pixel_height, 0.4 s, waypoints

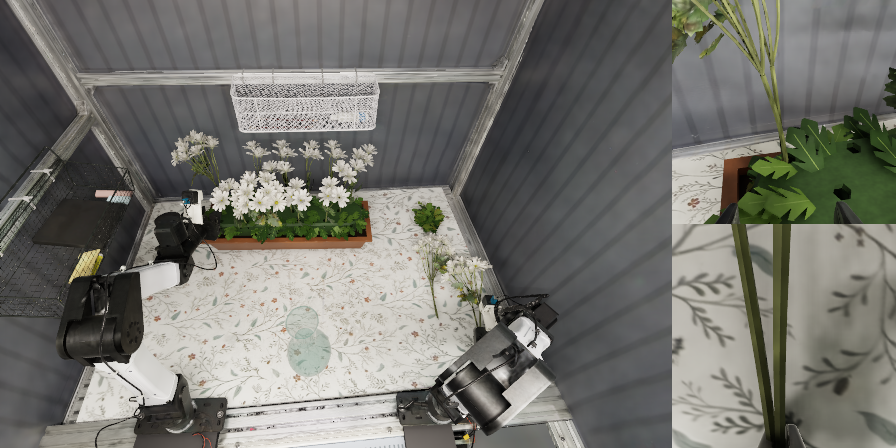R 409 855 279, 2 96 27, 100 -1 -7, 4. L -356 701 607, 14 22 96, 99 -1 -15, 45. Camera 880, 1 78 63, 100 -2 0

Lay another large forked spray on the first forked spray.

R482344025500500501520 L211211179500500500501
